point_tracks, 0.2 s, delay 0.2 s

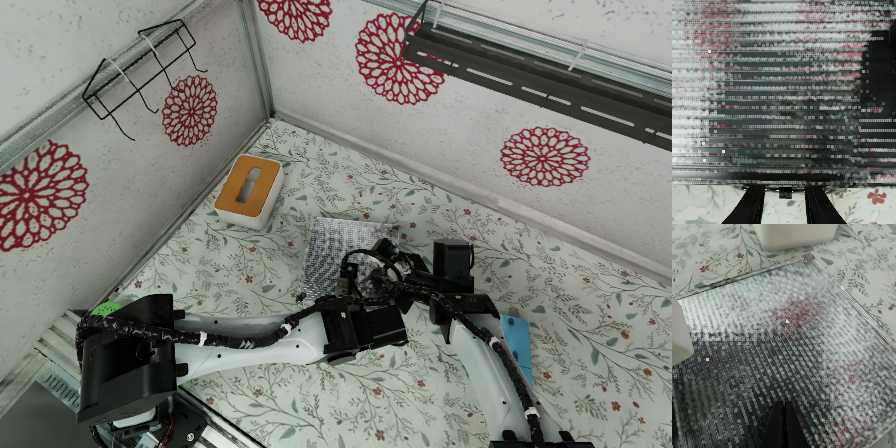R 88 105 729, -63 -11 77, 58 -72 38, 0. L 16 191 715, 5 6 100, 99 12 -5, 30. Camera 764, -1 -49 -87
0: (426.3, 288.6, 0.637)
1: (375.7, 278.1, 0.725)
2: (380.8, 270.7, 0.733)
10: (341.9, 332.3, 0.595)
11: (355.9, 319.5, 0.713)
12: (331.5, 316.2, 0.716)

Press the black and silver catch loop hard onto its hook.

0: (425.0, 291.3, 0.645)
1: (376.2, 282.7, 0.735)
2: (381.4, 275.5, 0.744)
10: (342.3, 332.4, 0.595)
11: (349.7, 318.6, 0.714)
12: (338.4, 317.1, 0.716)
